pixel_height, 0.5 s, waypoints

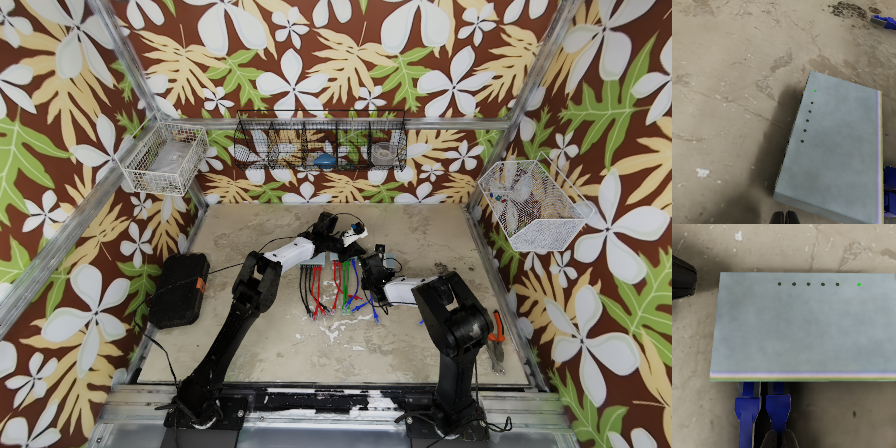R 125 864 505, 8 75 66, 99 -1 -11, 6. L 80 852 596, 87 49 7, 15 -13 -98, 0. Camera 886, -1 76 65, 100 2 0

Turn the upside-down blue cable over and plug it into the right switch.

R376275015494499502494 L361250036502498500500
